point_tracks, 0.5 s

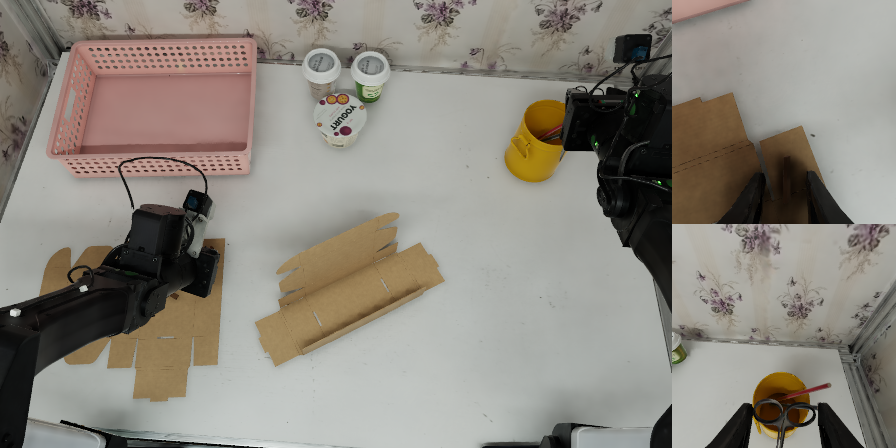R 347 -174 751, 7 -64 77, 100 3 -7, 44. L -213 53 895, 19 -13 97, 95 29 -14, 28. Camera 842, 0 -44 -90
0: (618.6, 142.8, 0.659)
1: (566.3, 96.3, 0.754)
2: (614.4, 96.8, 0.749)
10: (169.2, 272.6, 0.778)
11: (218.2, 260.9, 0.891)
12: (191.3, 252.2, 0.898)

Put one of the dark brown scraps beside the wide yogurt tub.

0: (618.2, 123.4, 0.668)
1: (569.0, 79.7, 0.762)
2: (612.9, 80.3, 0.758)
10: (169.2, 272.3, 0.778)
11: (216.7, 260.8, 0.891)
12: (192.8, 253.1, 0.898)
